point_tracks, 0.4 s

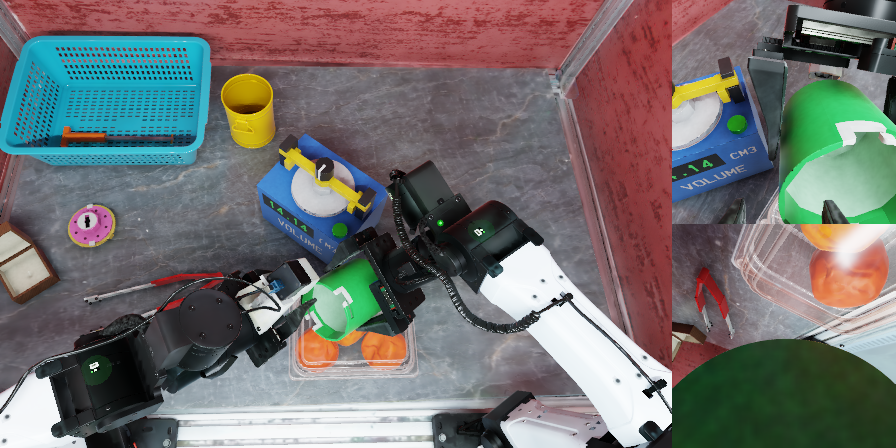R 17 99 668, -69 44 58, 49 87 -8, 83. L -48 86 616, 65 -29 70, 57 80 -19, 34. Camera 851, 6 -39 -92
0: (417.0, 261.7, 0.598)
1: (330.4, 263.4, 0.672)
2: (367.0, 329.3, 0.664)
10: (220.9, 334.8, 0.532)
11: (310.3, 309.7, 0.611)
12: (286.6, 274.3, 0.621)

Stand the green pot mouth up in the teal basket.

0: (417.0, 261.7, 0.598)
1: (331.2, 264.9, 0.672)
2: (366.1, 327.7, 0.664)
10: (232.4, 328.6, 0.549)
11: (318.0, 304.6, 0.627)
12: (294.2, 269.7, 0.637)
